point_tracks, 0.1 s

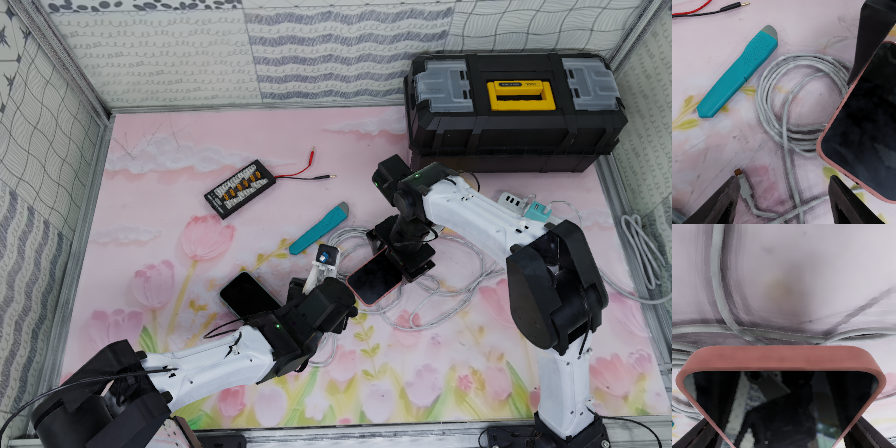R 107 80 936, -18 58 79, 63 69 -36, 73. L -17 118 894, 20 -30 93, 96 23 -13, 60. Camera 921, -1 -44 -90
0: (410.7, 230.2, 0.840)
1: (375.7, 248.7, 0.952)
2: (408.2, 283.8, 0.919)
10: (310.5, 319.9, 0.782)
11: (348.0, 293.9, 0.889)
12: (305.8, 282.8, 0.899)

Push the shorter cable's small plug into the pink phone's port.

0: (411.4, 229.6, 0.839)
1: (378.7, 250.7, 0.948)
2: (405.9, 280.1, 0.920)
10: (312.4, 320.5, 0.788)
11: (334.3, 287.8, 0.902)
12: (297.9, 287.1, 0.902)
